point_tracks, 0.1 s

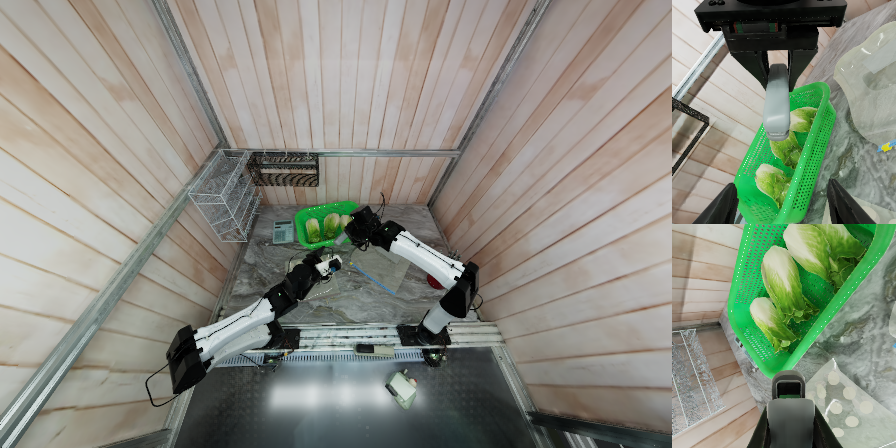R 52 34 799, -40 -1 92, 55 80 25, 24. L -35 118 737, 47 -56 68, 54 79 27, 59. Camera 886, 0 -63 -77
0: (363.0, 233.4, 0.689)
1: (345.3, 227.7, 0.794)
2: (350.9, 236.0, 0.804)
10: (309.7, 277.1, 0.655)
11: (332.7, 261.6, 0.747)
12: (321.5, 246.4, 0.726)

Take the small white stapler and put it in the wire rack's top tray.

0: (363.0, 233.4, 0.689)
1: (345.7, 228.4, 0.794)
2: (350.5, 235.4, 0.804)
10: (311.8, 274.1, 0.661)
11: (334.7, 259.1, 0.752)
12: (323.4, 243.8, 0.730)
